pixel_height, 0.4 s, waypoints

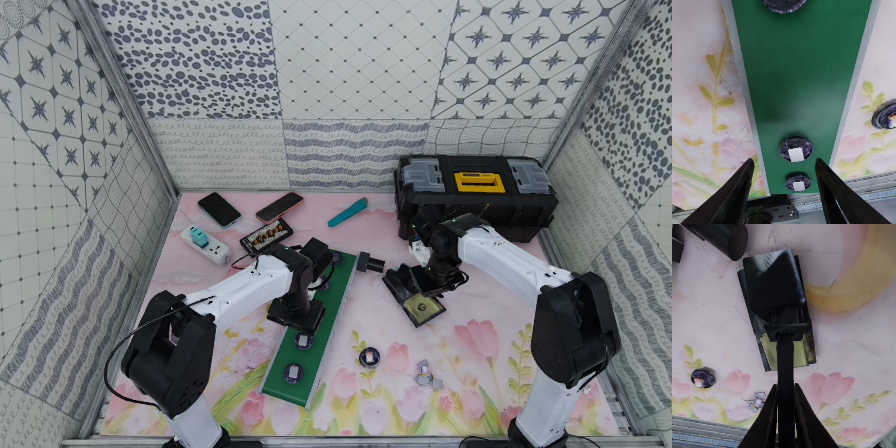R 220 786 442, -2 100 7, 95 0 31, 14. L -82 802 364, -1 100 -1, 94 0 -35, 61. Camera 887, 0 77 64, 100 0 0

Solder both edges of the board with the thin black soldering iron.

R428291100500500500486 L299326085500500500499
